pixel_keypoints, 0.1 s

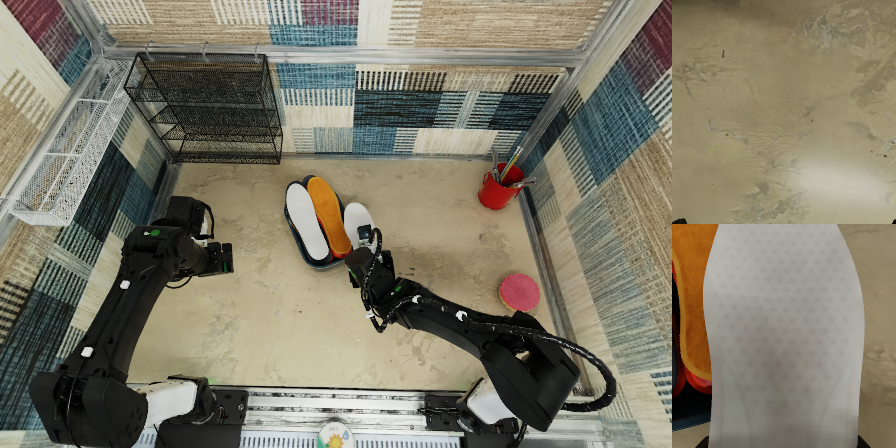R 78 82 877, -7 -35 93, 98 -20 0, 59. L -294 98 796, -4 28 96, 99 -14 9, 90. Camera 910, -1 -49 -87

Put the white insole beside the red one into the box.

R528552507502520497530510503 L355549500400558500348569500
